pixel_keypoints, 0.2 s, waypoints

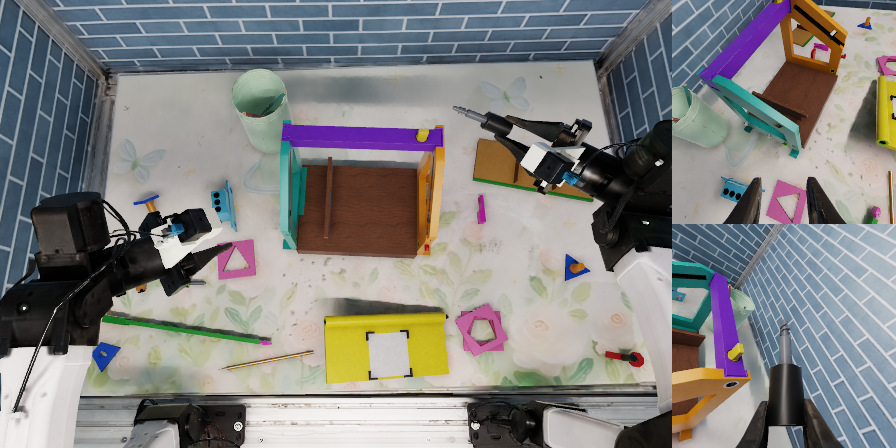R 248 -134 609, -80 -52 29, 34 -80 -50, 23. L -172 19 617, 69 -27 67, 44 89 -10, 33. Camera 868, -2 -26 -97

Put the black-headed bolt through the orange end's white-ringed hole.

R752421580673371556680357566 L287581531371553545351523557
